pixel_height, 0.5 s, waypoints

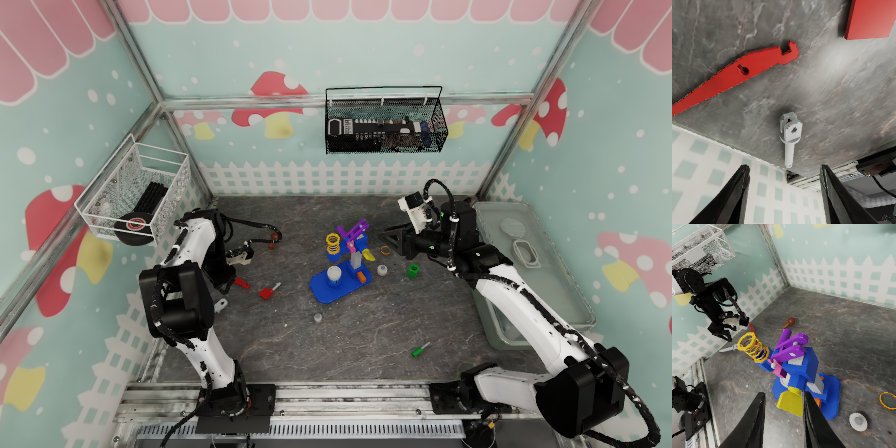R 131 592 443, -80 37 47, 60 39 70, 27. L -347 781 400, -15 97 -19, 71 -3 -71, 54. Camera 883, 0 78 63, 100 0 0

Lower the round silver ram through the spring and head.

R387235291500500500501 L217289096490500502501
